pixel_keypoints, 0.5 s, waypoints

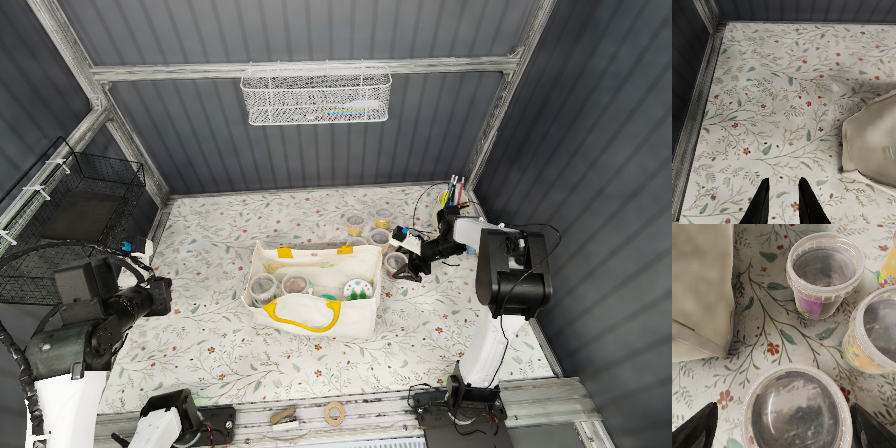R 182 114 893, -71 37 60, 23 -68 69, 85. L -361 125 636, -5 -15 99, 100 -6 4, 21. Camera 825, -1 -65 -76

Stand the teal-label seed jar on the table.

R611488293566543307567500317 L291626500339588500315590500
